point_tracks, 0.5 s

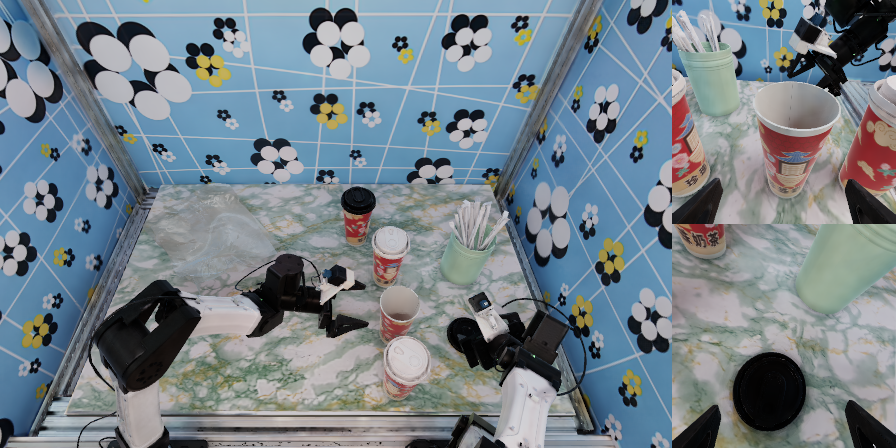R 322 236 841, -11 -10 99, 90 -43 5, 90. L 53 177 827, 98 13 16, 1 73 -68, 90. Camera 885, 0 -64 -77
0: (510.7, 353.5, 0.722)
1: (458.5, 341.0, 0.838)
2: (502.1, 318.7, 0.844)
10: (306.1, 299.3, 0.807)
11: (361.9, 327.9, 0.789)
12: (359.0, 283.8, 0.865)

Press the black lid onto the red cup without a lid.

0: (509.9, 354.0, 0.728)
1: (458.7, 341.6, 0.844)
2: (502.8, 320.2, 0.849)
10: (306.2, 299.2, 0.813)
11: (361.1, 329.1, 0.793)
12: (359.4, 284.6, 0.869)
